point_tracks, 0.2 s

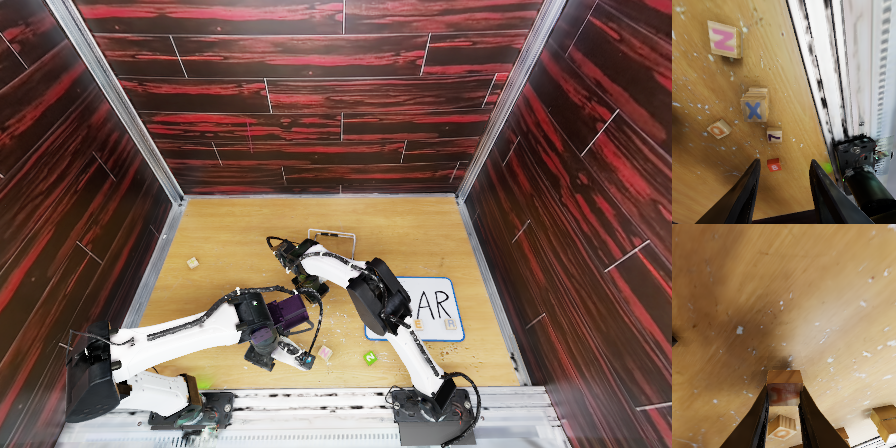R -73 232 940, 4 64 77, 70 53 -47, 28. L -159 324 752, -2 62 78, -37 72 -58, 47. Camera 908, 0 -61 -79
0: (308.9, 278.8, 0.848)
1: (307.9, 292.9, 0.952)
2: (318.0, 302.8, 0.929)
10: (264.8, 337.3, 0.658)
11: (265.8, 366.1, 0.733)
12: (279.0, 340.2, 0.772)

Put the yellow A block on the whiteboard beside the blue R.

0: (319.6, 276.6, 0.815)
1: (317.3, 292.9, 0.915)
2: (326.5, 298.6, 0.902)
10: (264.8, 337.3, 0.658)
11: (265.6, 366.4, 0.732)
12: (279.0, 340.1, 0.772)
